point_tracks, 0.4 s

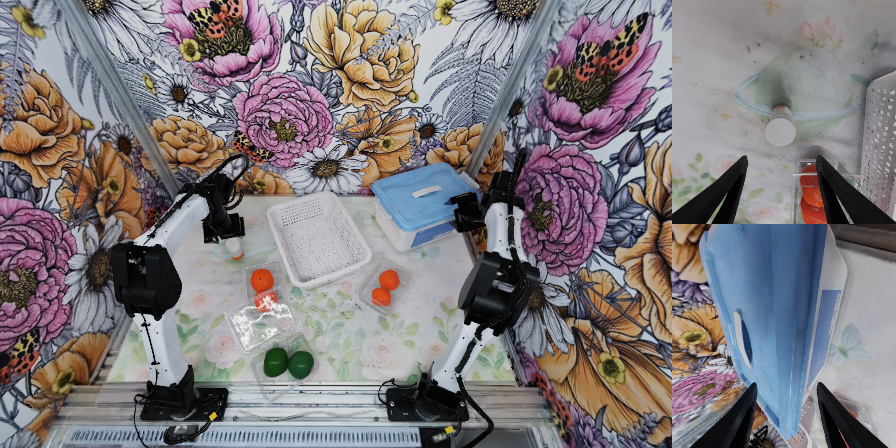R 360 -35 908, -26 -2 96, 28 96 9, 60. L -341 45 927, -6 48 88, 96 -20 18, 71. Camera 867, 1 -64 -76
0: (479.3, 211.9, 0.792)
1: (447.9, 200.5, 0.904)
2: (454.0, 224.9, 0.912)
10: (218.5, 219.6, 0.822)
11: (243.9, 235.2, 0.935)
12: (214.7, 241.0, 0.918)

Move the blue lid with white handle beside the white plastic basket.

0: (474.4, 214.3, 0.814)
1: (444.6, 203.3, 0.927)
2: (450.6, 227.2, 0.933)
10: (218.6, 219.2, 0.821)
11: (244.0, 234.8, 0.934)
12: (214.9, 240.6, 0.918)
